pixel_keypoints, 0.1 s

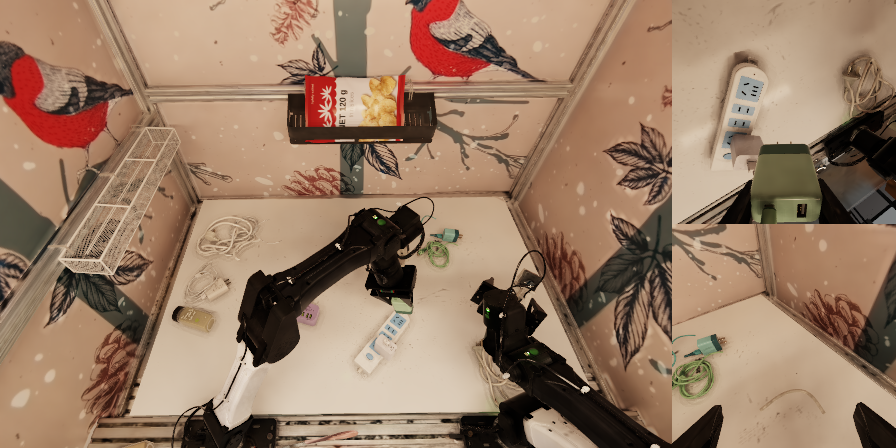R 413 162 798, 51 -40 76, 83 45 -32, 93. L 147 175 768, 36 73 59, 87 -4 -49, 41. Camera 882, -1 -64 -77

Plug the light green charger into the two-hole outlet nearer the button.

R674613507655563518694611528 L558593486559635528551629501
